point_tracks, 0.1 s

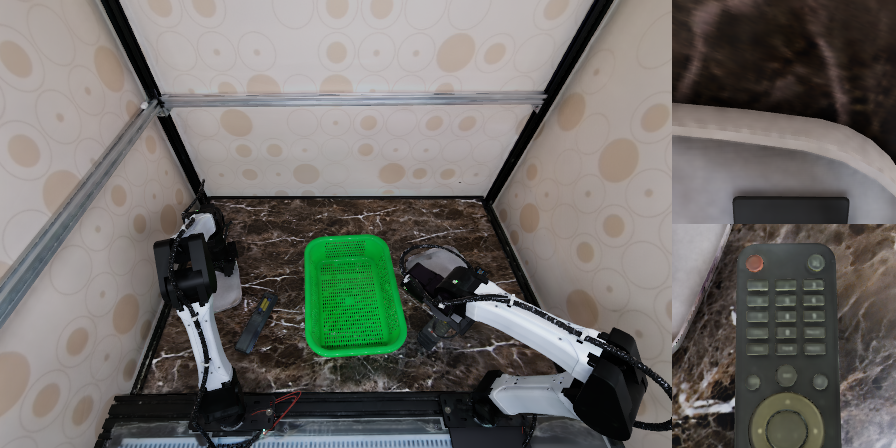R 299 212 778, 42 24 88, 65 59 -47, 73. L -361 146 1008, -1 65 76, 93 -27 24, 27. Camera 881, 1 -65 -76
0: (448.3, 306.5, 0.673)
1: (437.8, 294.0, 0.800)
2: (468.3, 320.2, 0.756)
10: (216.7, 246.6, 0.916)
11: (234.4, 265.7, 1.013)
12: (220.0, 270.0, 1.002)

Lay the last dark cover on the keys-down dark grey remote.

0: (448.4, 306.5, 0.673)
1: (437.9, 294.1, 0.800)
2: (468.3, 320.1, 0.756)
10: (215.5, 244.6, 0.909)
11: (232.5, 264.5, 1.005)
12: (219.6, 268.4, 0.994)
